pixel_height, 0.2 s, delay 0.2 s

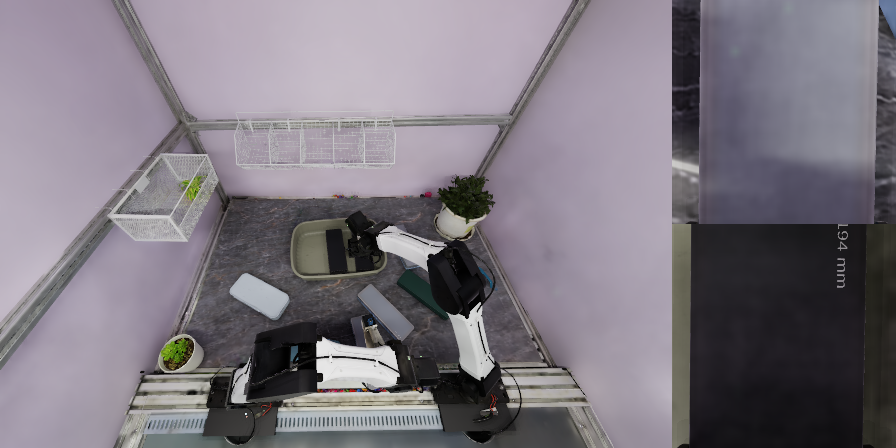R 100 762 494, -1 91 41, 100 -1 6, 68. L 100 768 140, -10 91 40, 97 0 24, 70. Camera 795, 0 77 63, 100 1 0

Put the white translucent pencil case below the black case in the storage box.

R362251029499499500511 L371354012500501502457
